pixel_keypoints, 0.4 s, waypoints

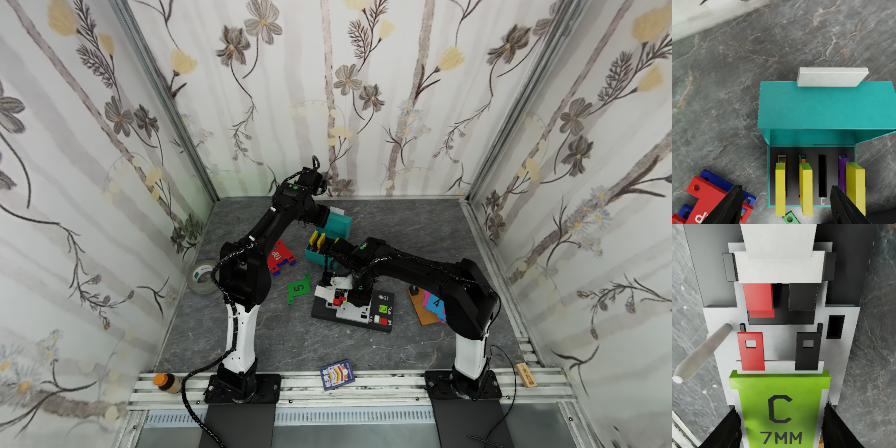R 73 228 863, -1 64 77, 20 -75 62, 54. L -67 -16 951, 19 25 95, 93 28 -26, 63. Camera 908, 0 -63 -78

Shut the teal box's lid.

R526580500521622504525594497 L482463505506479504479467508
